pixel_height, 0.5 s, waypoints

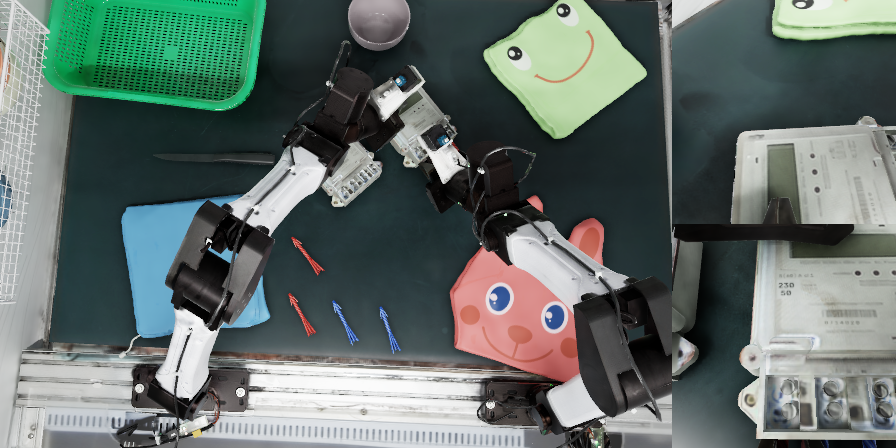R 166 906 231, -44 70 56, 79 1 61, 16. L 112 877 331, 68 57 46, 55 2 -84, 0. Camera 940, 0 99 13, 100 0 0

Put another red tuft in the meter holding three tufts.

R416177053499500500510 L400105081497501502500
